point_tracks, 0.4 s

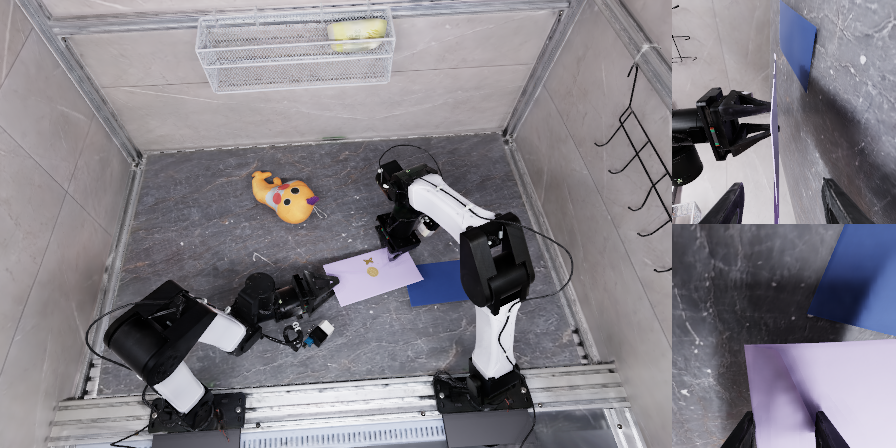R 130 66 986, -14 63 76, 41 74 -54, 37. L -11 143 920, 89 -22 39, -19 59 78, 47. Camera 958, -2 -51 -86
0: (402.6, 219.5, 0.895)
1: (383.8, 242.1, 1.002)
2: (395.0, 260.3, 0.971)
10: (281.1, 302.8, 0.873)
11: (328.4, 293.7, 0.946)
12: (333.7, 279.9, 0.893)

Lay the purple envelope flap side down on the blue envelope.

0: (402.4, 219.3, 0.895)
1: (384.6, 243.3, 0.999)
2: (393.7, 258.2, 0.974)
10: (281.1, 302.8, 0.873)
11: (328.5, 293.4, 0.945)
12: (333.6, 280.2, 0.895)
